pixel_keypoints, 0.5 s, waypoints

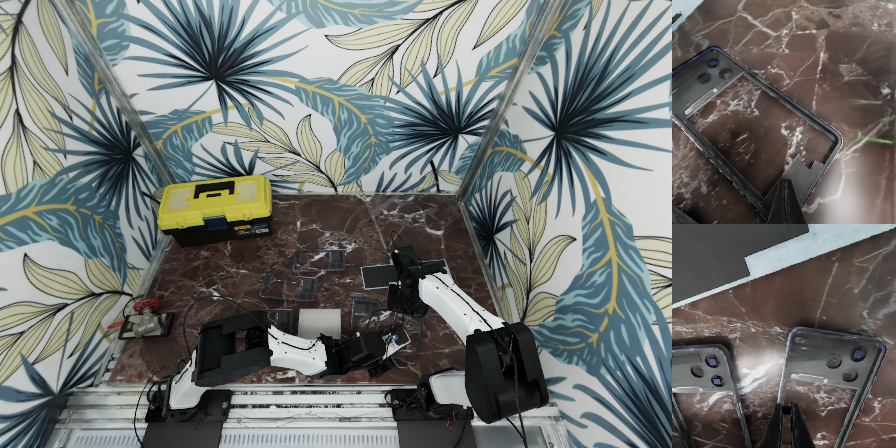R 187 242 855, -2 51 86, 98 18 -9, 6. L 157 353 820, 74 16 65, 35 73 -58, 0. Camera 878, 0 -62 -78

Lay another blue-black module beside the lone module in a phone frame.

R593609531580631521585634520 L527699502557696504553685504
